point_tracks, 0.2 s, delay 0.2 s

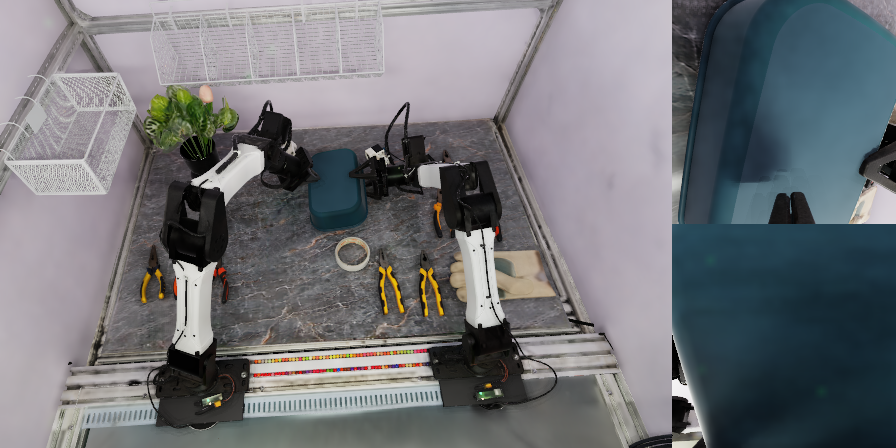R 54 -117 1065, -99 13 10, 16 52 84, 65. L -57 -125 1024, 60 17 78, 70 -59 -40, 0. Camera 898, -1 -53 -85
0: (398.3, 175.7, 1.053)
1: (353.5, 172.4, 1.029)
2: (357.0, 191.1, 1.101)
10: (283.5, 164.2, 0.930)
11: (317.4, 175.0, 1.020)
12: (312.4, 179.7, 1.028)

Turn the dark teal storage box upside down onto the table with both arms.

0: (396.1, 175.2, 1.037)
1: (348.8, 172.3, 1.021)
2: (357.5, 194.7, 1.103)
10: (285.2, 169.8, 0.948)
11: (317.2, 182.3, 1.040)
12: (312.1, 187.0, 1.047)
